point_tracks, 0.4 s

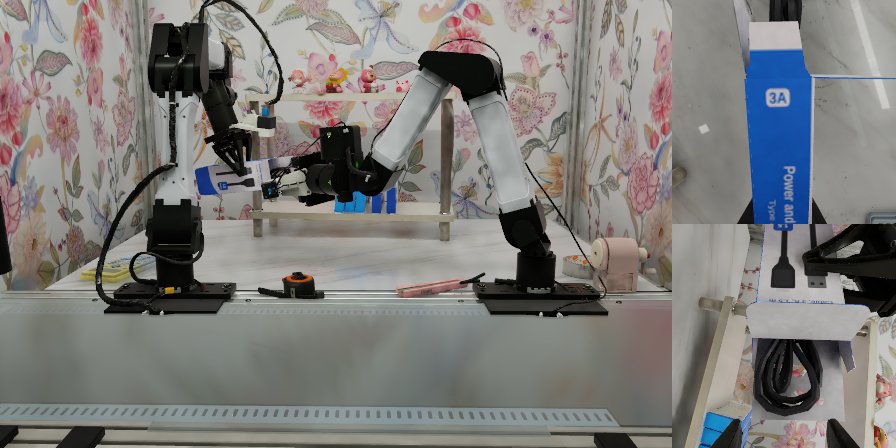R -82 -99 1347, -50 -10 86, -17 -96 -21, 48. L -200 -116 1399, 34 93 10, -37 24 -90, 21. Camera 333, -1 -98 -19
0: (324.7, 178.2, 1.244)
1: (299.6, 191.8, 1.355)
2: (293.5, 160.0, 1.340)
10: (222.5, 116.9, 1.386)
11: (237.9, 171.5, 1.380)
12: (247.4, 168.4, 1.417)

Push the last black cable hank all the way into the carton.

0: (325.6, 179.1, 1.245)
1: (300.2, 183.7, 1.353)
2: (297.5, 170.2, 1.347)
10: (224.8, 117.0, 1.385)
11: (239.1, 171.9, 1.380)
12: (248.2, 169.1, 1.415)
